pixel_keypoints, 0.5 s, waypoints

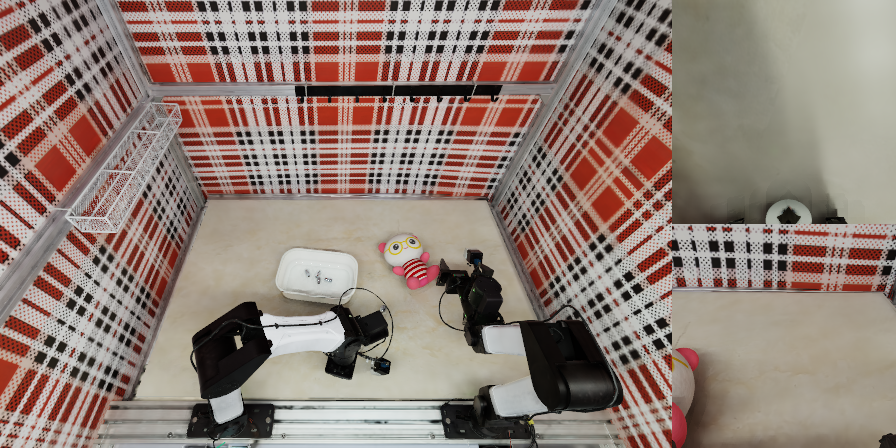R 360 115 906, 7 -61 79, 100 2 -7, 87. L 16 372 822, -1 64 77, -26 74 -62, 33. Camera 886, 0 -64 -77

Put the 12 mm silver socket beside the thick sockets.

R633607500 L507687497505714511507703486
